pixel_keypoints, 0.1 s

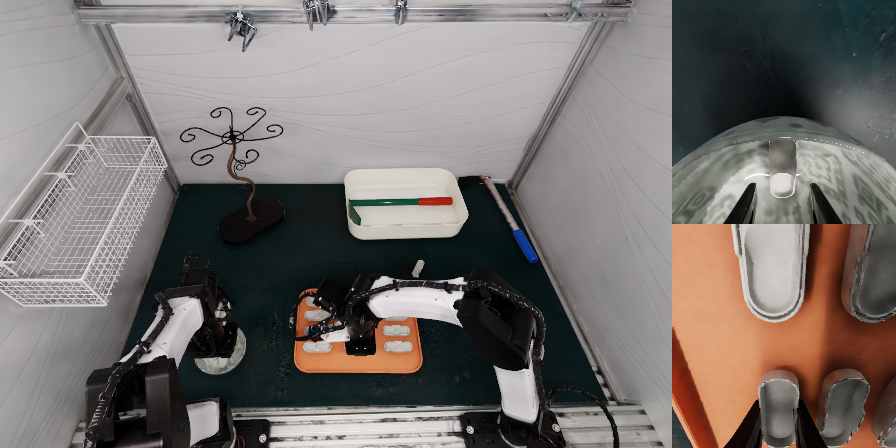R 55 295 861, 1 65 76, 0 -76 65, 23. L -266 297 821, 0 65 76, 100 -1 1, 37. Camera 865, 1 -65 -76

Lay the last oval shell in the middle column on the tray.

R525649500523692503522670497 L374659510400690509374691509
